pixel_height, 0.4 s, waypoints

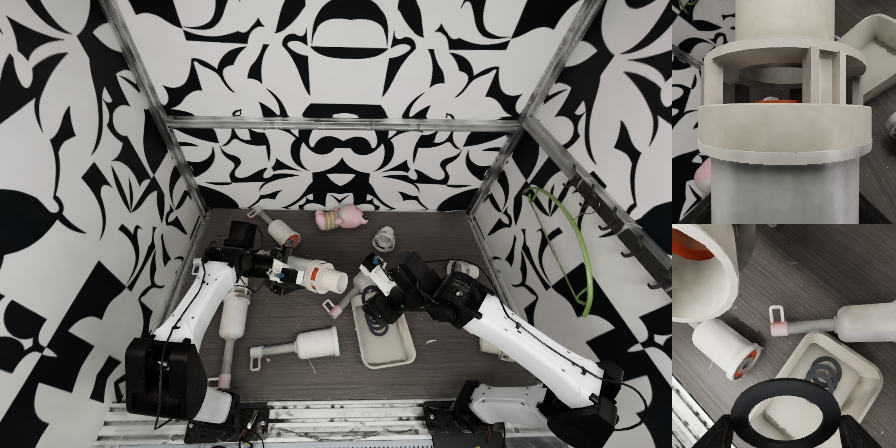R 122 654 317, -42 83 37, 72 5 70, 64. L -67 667 400, 87 46 16, -18 60 -78, 72. Camera 900, 3 76 65, 100 -4 0

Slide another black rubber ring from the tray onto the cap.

R358286304518474515494 L303272233500500500486
